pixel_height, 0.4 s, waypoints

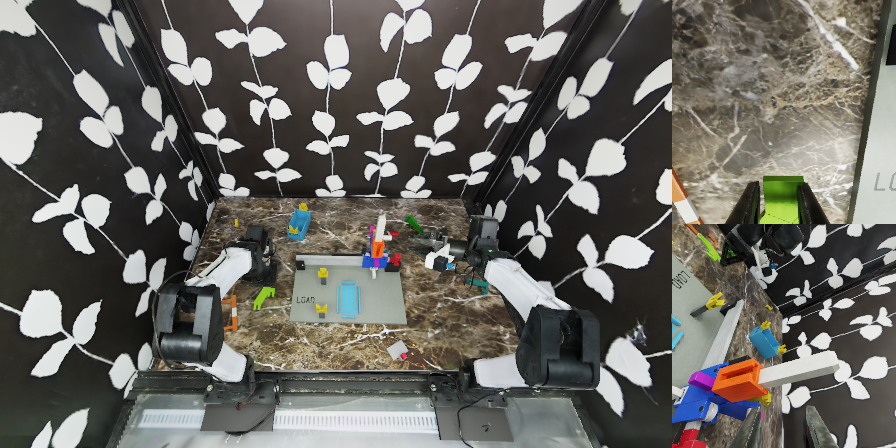R 224 637 451, -94 18 29, -1 -86 51, 25. L -219 811 416, 3 98 17, 100 -4 1, 23. Camera 883, 1 77 63, 100 -1 0

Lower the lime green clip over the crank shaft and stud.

R409231234473508490499 L277258134527508485477
